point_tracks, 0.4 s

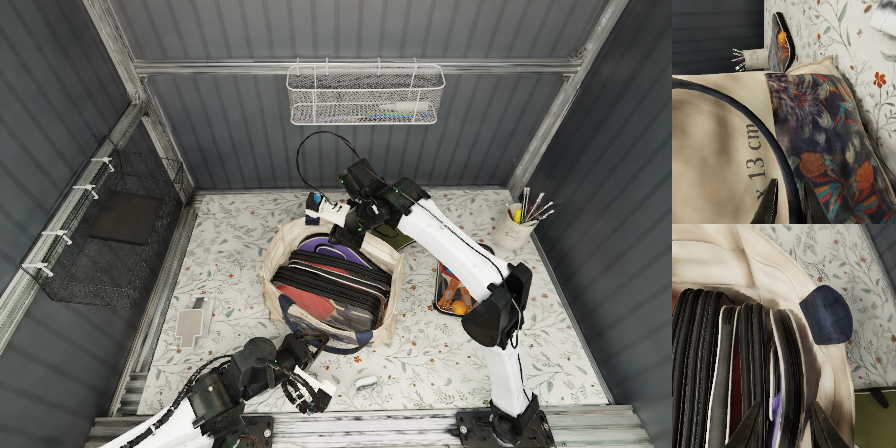R -2 25 814, -49 31 81, 31 -81 50, 34. L -31 257 747, 75 -22 62, -33 70 64, 15. Camera 893, -1 -63 -78
0: (363.2, 218.2, 0.716)
1: (331.5, 244.1, 0.800)
2: (338.6, 225.4, 0.827)
10: (274.4, 368.0, 0.673)
11: (319.5, 345.5, 0.759)
12: (324.4, 337.7, 0.736)

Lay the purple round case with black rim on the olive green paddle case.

0: (354.5, 229.8, 0.744)
1: (325.2, 253.7, 0.829)
2: (332.1, 235.3, 0.855)
10: (274.8, 368.6, 0.672)
11: (321.1, 344.7, 0.753)
12: (324.0, 340.4, 0.740)
